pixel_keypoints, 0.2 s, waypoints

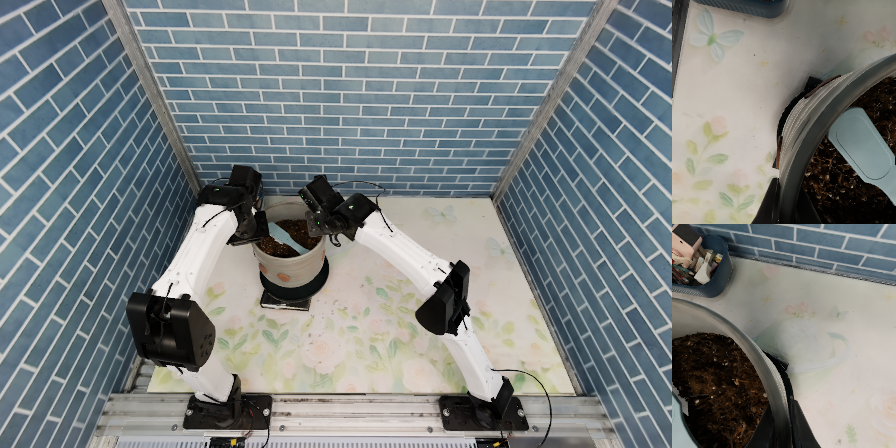R -39 -7 859, -21 0 98, 96 -17 21, 12. L -222 34 821, -8 32 94, 97 -19 15, 11. Camera 889, 2 -64 -77

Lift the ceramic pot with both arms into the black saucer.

R495495503483497504490496501 L408497501422519500415521502
